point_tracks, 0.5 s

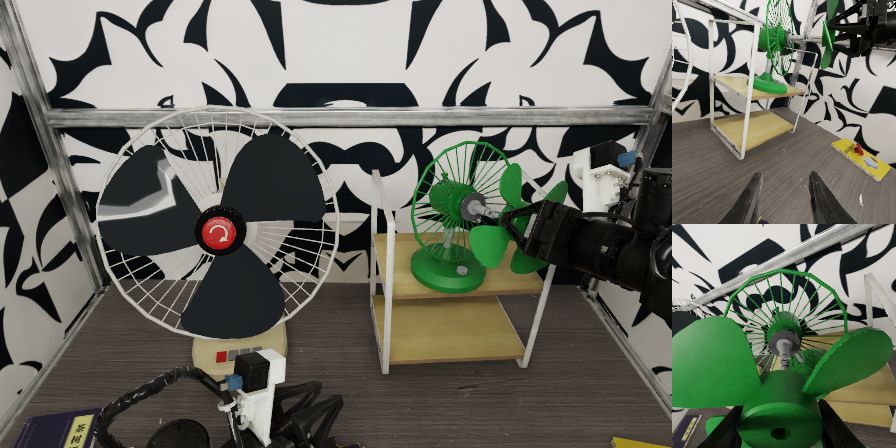R 248 0 575, -38 -25 89, 87 22 44, 54. L -16 214 544, 73 -40 56, 66 17 -73, 35. Camera 671, 0 -85 -52
0: (612.7, 252.6, 0.468)
1: (506.2, 217.9, 0.559)
2: (544.8, 230.5, 0.591)
10: (240.1, 466.2, 0.476)
11: (337.5, 408.1, 0.523)
12: (309.1, 387.6, 0.564)

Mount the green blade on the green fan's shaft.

0: (596.8, 247.3, 0.485)
1: (500.2, 214.3, 0.579)
2: (532.7, 225.2, 0.605)
10: (240.1, 466.2, 0.476)
11: (337.7, 408.3, 0.523)
12: (308.9, 387.5, 0.564)
